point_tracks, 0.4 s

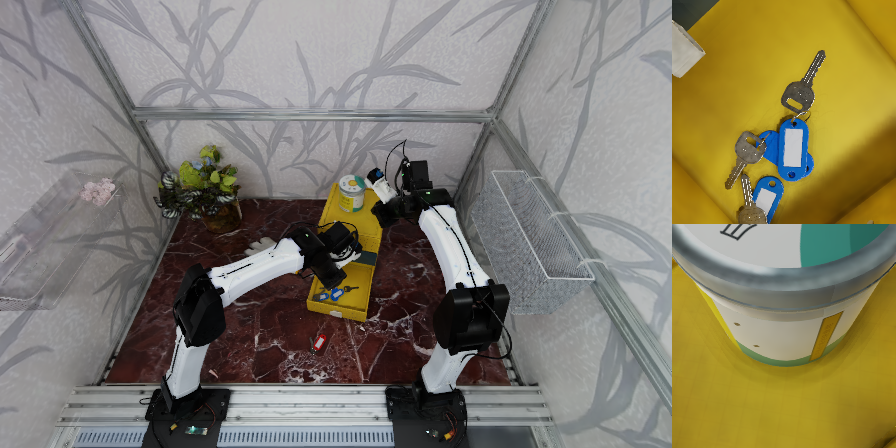R 112 -38 840, -47 4 88, 75 -51 43, 0. L -7 159 858, 22 45 87, 58 65 -48, 39. Camera 887, 1 -64 -77
0: (403.0, 207.2, 0.735)
1: (372.5, 212.7, 0.836)
2: (377.2, 209.3, 0.844)
10: (323.1, 264.5, 0.754)
11: (339.3, 285.2, 0.844)
12: (327.8, 270.5, 0.872)

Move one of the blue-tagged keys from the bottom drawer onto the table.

0: (403.0, 207.1, 0.735)
1: (372.5, 212.6, 0.836)
2: (377.2, 209.2, 0.844)
10: (324.2, 267.1, 0.763)
11: (339.1, 290.3, 0.848)
12: (328.5, 275.4, 0.878)
